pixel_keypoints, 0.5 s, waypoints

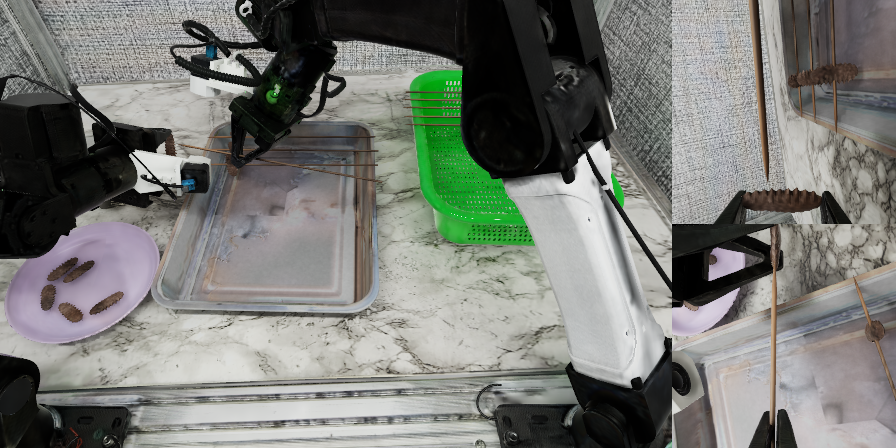R -133 -93 581, -58 63 52, 29 -44 85, 2. L -248 -109 602, 27 -43 86, -10 88 47, 43. Camera 500, -2 -66 -75

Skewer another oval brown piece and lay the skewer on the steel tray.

R449298501402404505408398498 L267422493331409492327351494
